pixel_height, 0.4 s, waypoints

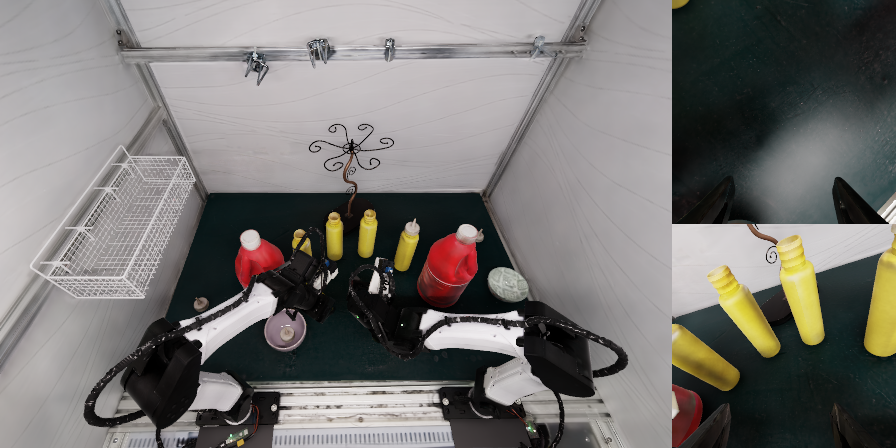R 77 719 409, -13 38 92, 95 33 0, 72. L -41 783 369, 41 88 25, 76 -17 -63, 71. Camera 880, 0 76 64, 100 0 0

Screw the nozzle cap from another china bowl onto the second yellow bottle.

R348264135535484488501 L284325093473485542501
